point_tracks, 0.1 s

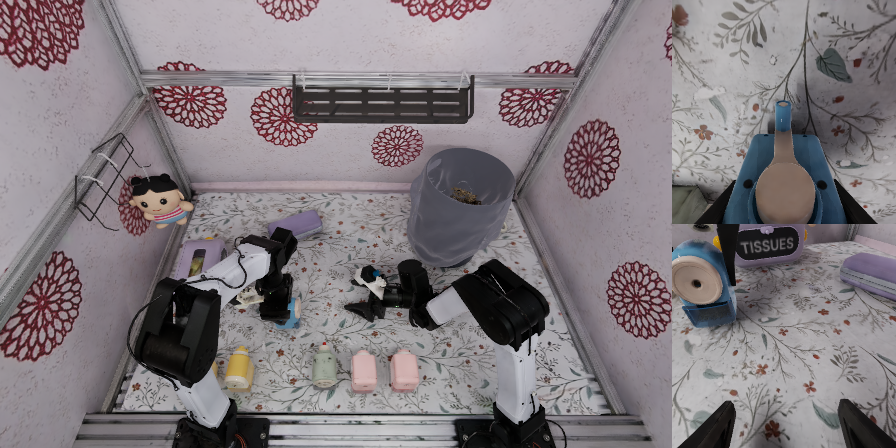R 46 192 941, -90 5 42, 26 -73 64, 75. L -136 219 884, 7 68 73, 0 -74 68, 57. Camera 879, 0 -65 -76
0: (396.5, 296.8, 0.890)
1: (349.0, 310.3, 0.911)
2: (357.0, 280.3, 0.971)
10: (272.5, 284.3, 0.796)
11: (283.9, 296.8, 0.910)
12: (280.8, 324.3, 0.858)

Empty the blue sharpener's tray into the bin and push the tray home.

0: (396.5, 296.7, 0.890)
1: (348.9, 310.5, 0.910)
2: (357.0, 280.1, 0.971)
10: (280.8, 270.1, 0.788)
11: (292.3, 285.5, 0.899)
12: (288.1, 308.9, 0.855)
